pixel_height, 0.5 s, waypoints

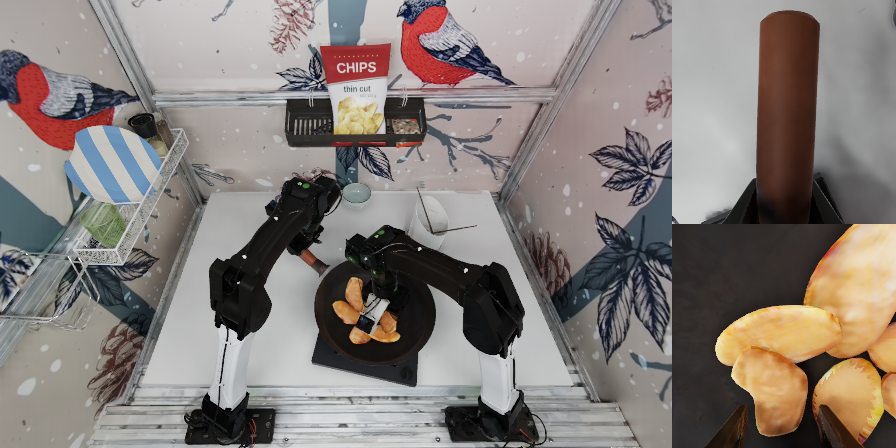R 126 781 356, 15 97 -18, -80 23 55, 48. L -115 701 510, -29 94 20, 60 2 80, 31. Camera 884, -1 77 64, 100 1 0

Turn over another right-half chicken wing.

R389314100497497498501 L296246182500500500493
